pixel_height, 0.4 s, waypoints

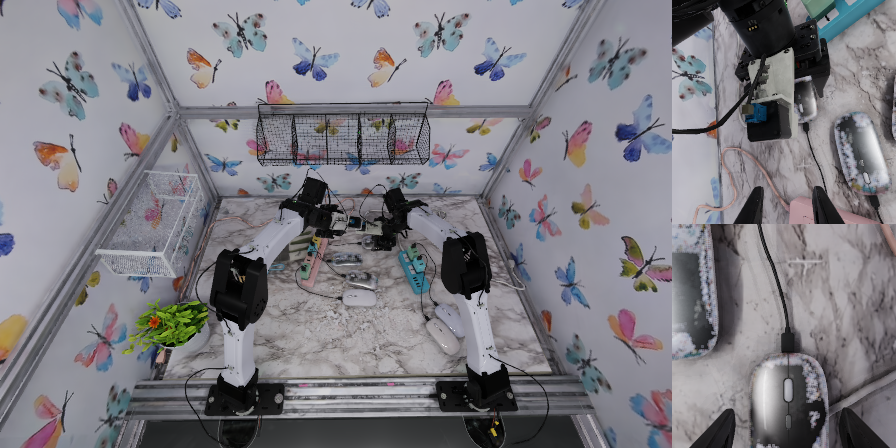R 141 844 598, -42 89 17, 5 -16 99, 69. L 25 710 559, 61 72 33, -15 52 -84, 31. Camera 884, 0 78 63, 100 0 0

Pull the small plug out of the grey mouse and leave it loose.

R374243022501501497501 L343226172500500500499
